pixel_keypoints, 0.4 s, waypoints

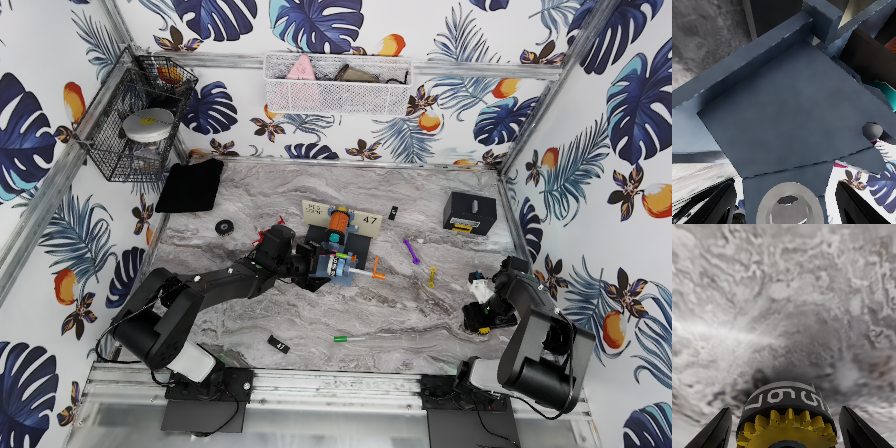R 387 267 934, -2 56 83, 99 -12 10, 73. L -21 111 926, 78 6 62, 17 -98 -12, 69. Camera 936, 2 -56 -83

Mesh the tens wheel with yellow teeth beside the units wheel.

R661624500626652499660644501 L459563508500541507495584506
